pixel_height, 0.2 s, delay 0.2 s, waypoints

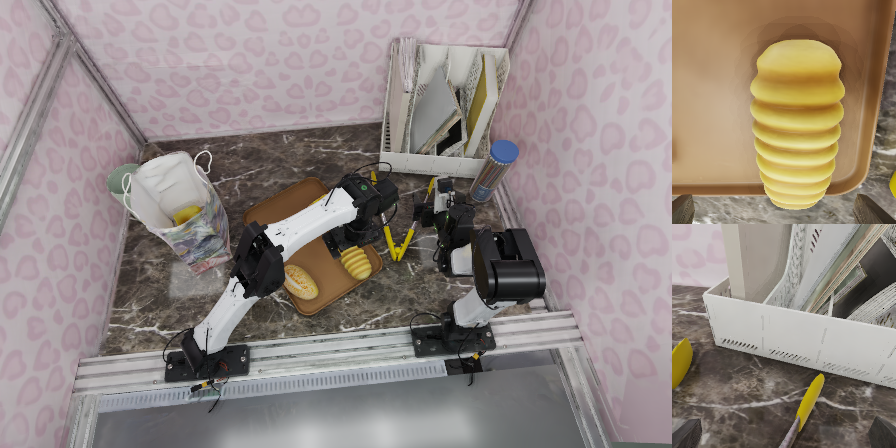R 252 874 575, -13 24 96, 99 -5 15, 93. L 23 887 417, -7 100 -3, 89 8 46, 92. Camera 979, -1 88 48, 100 2 0

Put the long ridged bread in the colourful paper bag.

R432194105 L358247094502496493501
